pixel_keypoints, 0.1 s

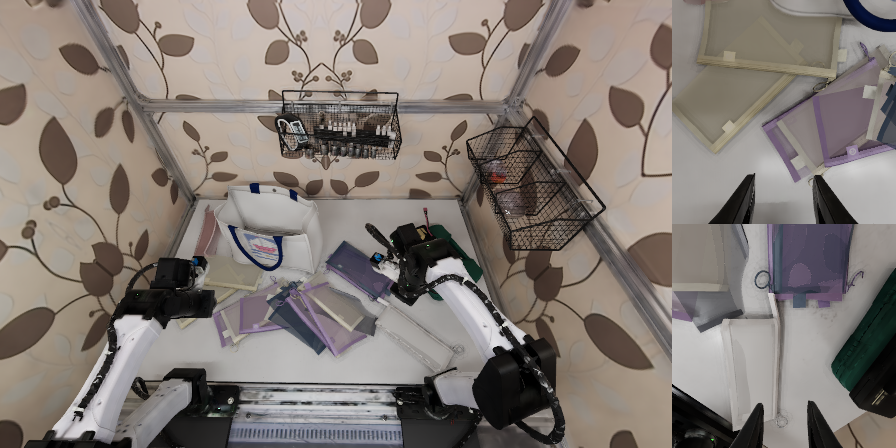R 188 183 794, 3 49 87, 62 -69 37, 29. L -351 214 791, 1 25 97, 100 2 -2, 40. Camera 896, -1 -63 -78

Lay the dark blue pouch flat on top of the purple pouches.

R580584494564618490576593496 L348618500380618500361617500
